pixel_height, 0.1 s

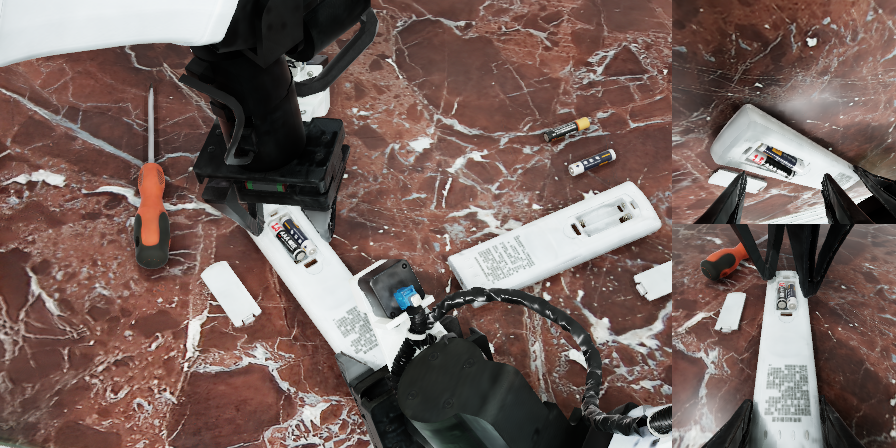R 30 681 274, -48 55 68, 83 2 56, 49. L -37 652 372, 15 97 -21, 96 -20 -20, 55. Camera 700, 0 87 49, 100 0 0

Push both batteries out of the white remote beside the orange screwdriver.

R375350019500500500458 L290212060511466510491
